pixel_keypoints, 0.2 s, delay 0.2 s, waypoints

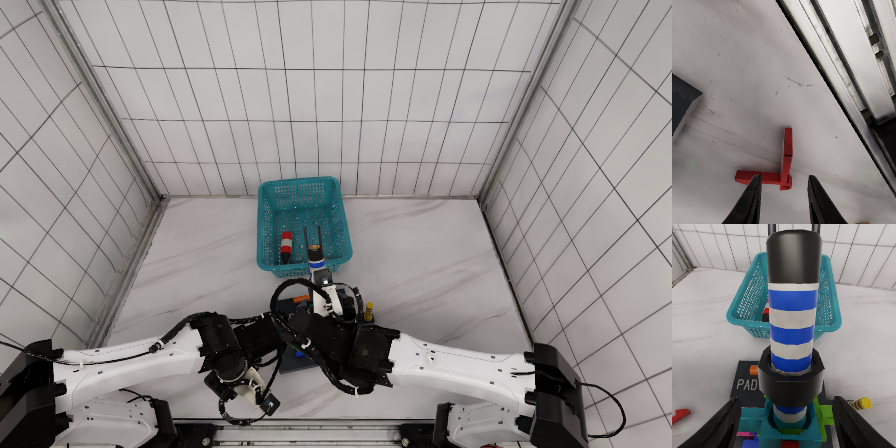R -29 163 728, -20 -33 92, 97 -17 15, 66. L -215 348 769, -9 60 79, -60 60 -53, 31. Camera 886, 0 -65 -76

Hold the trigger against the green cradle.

R497669500465622499508609501 L395712509391750504411720509
